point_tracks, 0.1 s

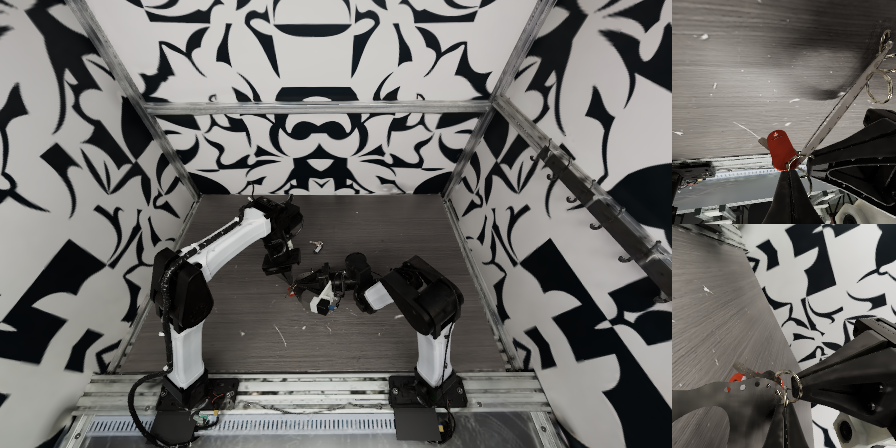R -105 180 732, -100 7 4, -8 -88 -46, 2. L -138 168 720, 18 84 51, 98 -19 -3, 2. Camera 802, 1 -63 -78
0: (340.7, 281.0, 0.727)
1: (301.7, 286.1, 0.737)
2: (300.7, 280.6, 0.727)
10: (277.8, 248.3, 0.660)
11: (293.3, 279.6, 0.720)
12: (286.2, 281.0, 0.721)

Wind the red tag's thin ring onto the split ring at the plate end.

0: (341.1, 283.2, 0.732)
1: (302.5, 289.2, 0.742)
2: (301.4, 284.0, 0.733)
10: (275.9, 248.8, 0.646)
11: (293.1, 277.1, 0.717)
12: (286.6, 278.4, 0.718)
